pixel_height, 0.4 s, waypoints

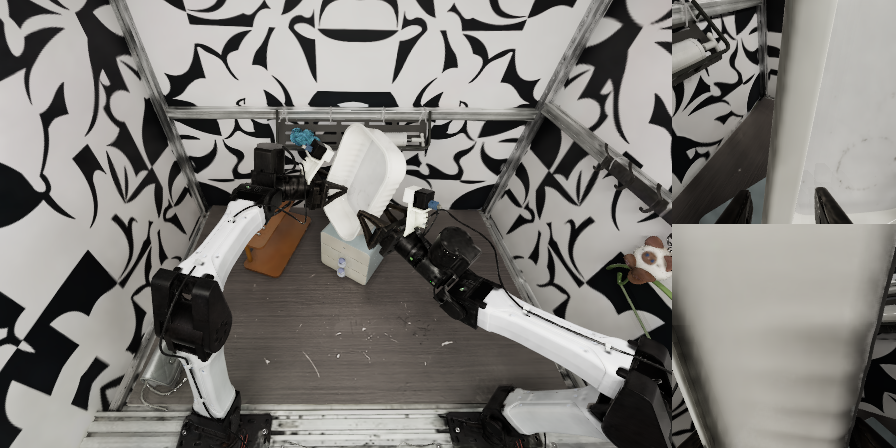R 92 428 453, -63 -15 76, 72 25 65, 71. L 18 454 570, 91 20 35, 37 -4 -93, 34. Camera 820, 2 72 69, 100 -2 0

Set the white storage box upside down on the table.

R378219368488506488459 L325185377502499500501
